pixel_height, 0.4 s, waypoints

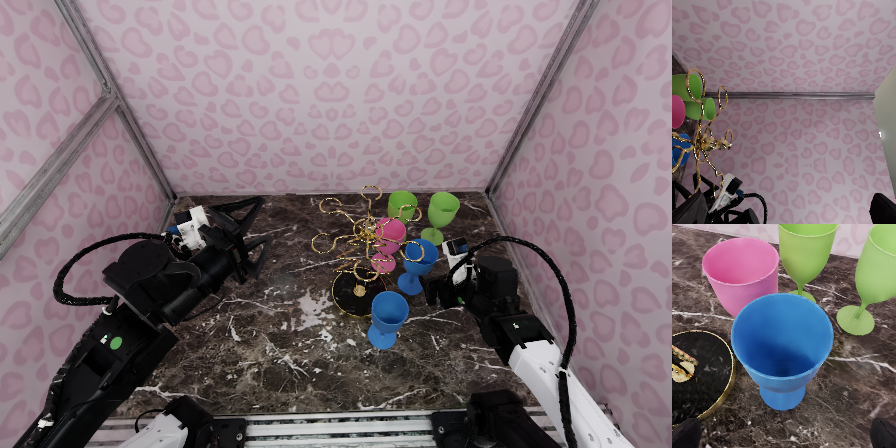R 251 673 404, -26 55 79, 95 -1 32, 93. L -121 418 347, 59 0 81, 0 -100 0, 93. Camera 858, 0 77 64, 100 0 0

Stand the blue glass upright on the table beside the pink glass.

R441274186500499501501 L262223439500500500501
